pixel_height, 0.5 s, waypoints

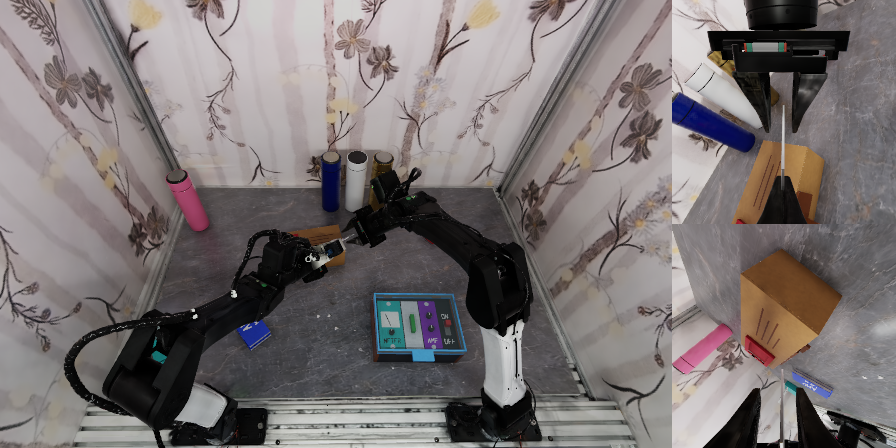R 45 731 545, -65 74 17, 44 55 -71, 28. L -14 708 485, 62 37 69, 45 56 -70, 1. Camera 882, 1 78 62, 100 -1 0

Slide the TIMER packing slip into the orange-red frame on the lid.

R348236149499501500501 L327249174500500500499
